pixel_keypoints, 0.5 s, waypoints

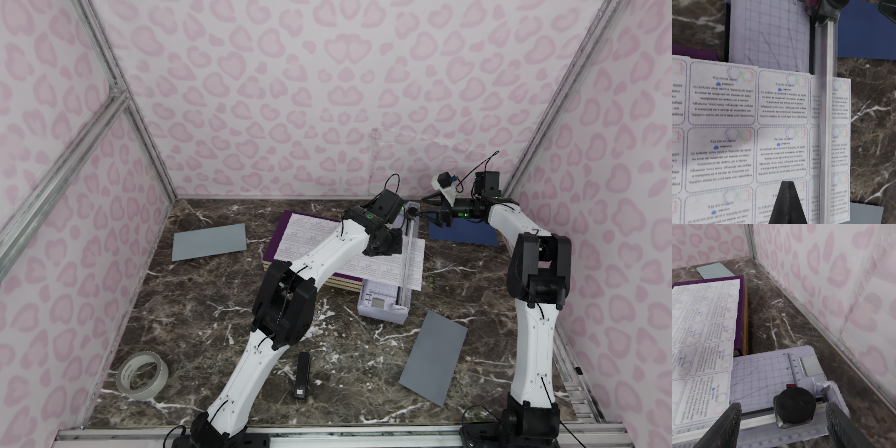R 258 -52 1041, -88 -6 48, 39 -67 63, 60. L 145 67 959, 36 28 89, 93 -3 -37, 0. Camera 889, 3 -65 -76

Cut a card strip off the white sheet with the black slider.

R620480525577489529583467521 L543542533556559529549559528
